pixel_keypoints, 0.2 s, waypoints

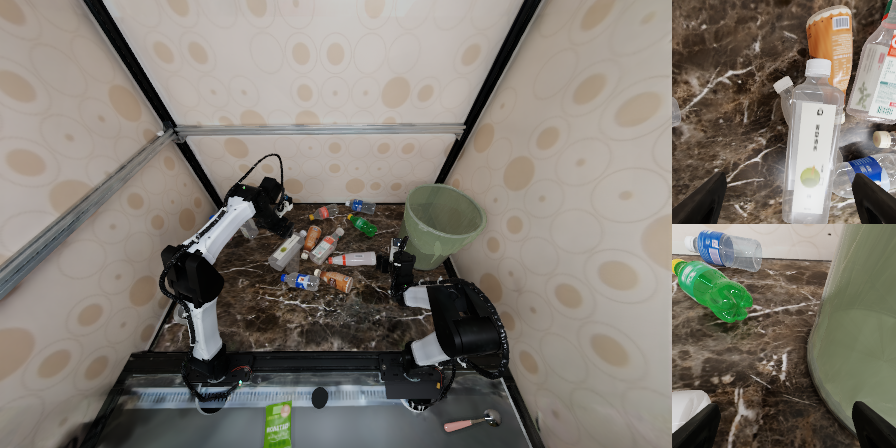R 236 130 843, 11 -37 92, 99 1 -11, 95. L -219 27 785, 10 44 89, 89 35 -27, 89. Camera 799, 1 -64 -77

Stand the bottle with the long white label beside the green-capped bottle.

R561571500542545500570546500 L436493491458529482434509489
